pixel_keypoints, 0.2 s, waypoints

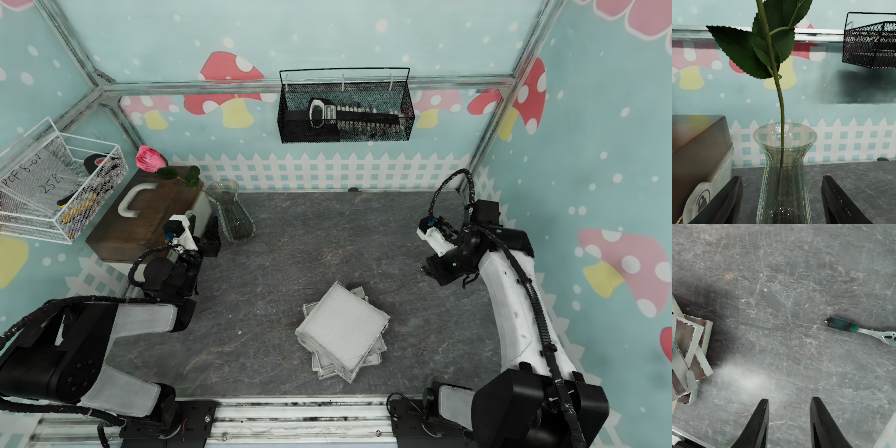R 240 111 689, -18 31 93, 88 -38 30, 29. L -348 -8 736, 8 -88 47, 100 6 -6, 54. Camera 796, 0 -62 -78

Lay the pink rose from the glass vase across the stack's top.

R627551495588572495606558497 L354559499382493491352492494
